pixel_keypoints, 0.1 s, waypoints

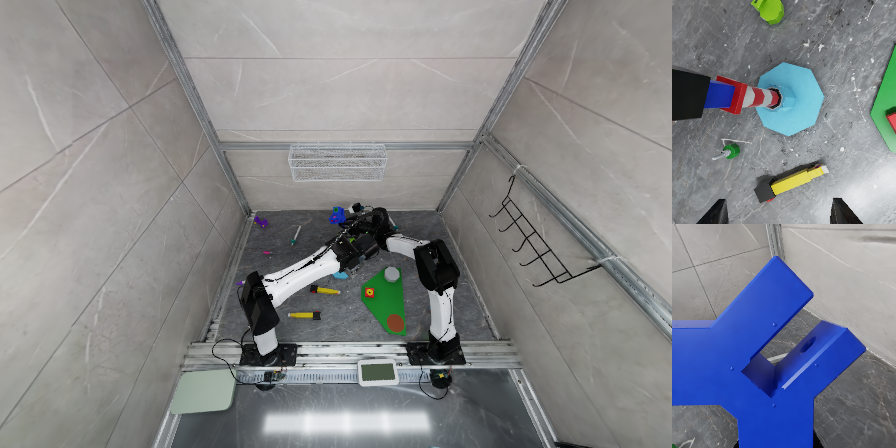R 33 -4 951, -89 -19 42, 45 -57 69, 28. L 38 144 782, -2 19 98, 76 64 -11, 56. Camera 910, 0 -65 -76

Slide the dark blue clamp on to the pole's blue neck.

R529498479502491475504486454 L510553483519559486504544487
